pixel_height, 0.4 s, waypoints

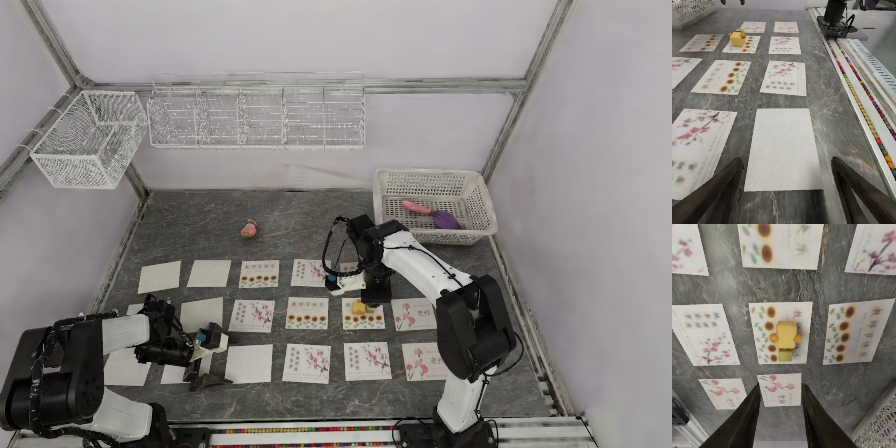R 97 792 410, 1 100 0, -1 0 100, 40. L -245 847 273, 85 53 1, 3 -3 -100, 91. Camera 883, 1 78 63, 100 -1 0

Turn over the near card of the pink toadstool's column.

R373297091500500500501 L230363011502497503501
